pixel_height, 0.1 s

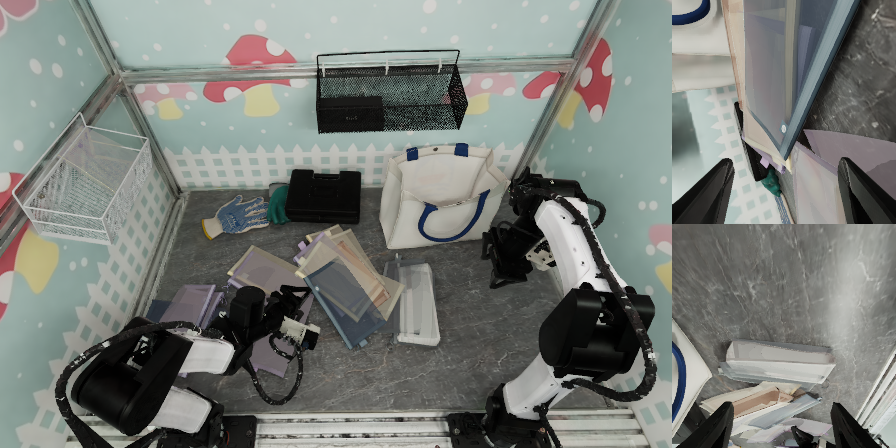R 338 691 439, -16 99 1, -3 1 -100, 69. L -92 817 429, 63 45 63, -31 89 -32, 72. Camera 886, -1 77 64, 100 1 0

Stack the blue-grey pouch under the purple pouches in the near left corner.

R491270195500500500501 L319320070515543495502
